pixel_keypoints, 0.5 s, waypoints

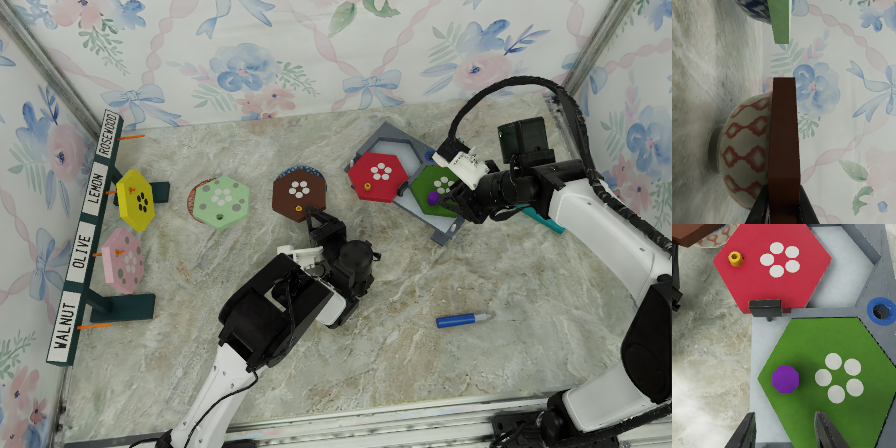R 217 -53 820, -47 4 88, 63 -69 36, 37. L -53 -22 900, -53 -73 43, -3 -49 -87, 15. Camera 853, -2 -47 -88

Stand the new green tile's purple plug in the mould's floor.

R653449529596475523614442525 L505544479474473487474480473
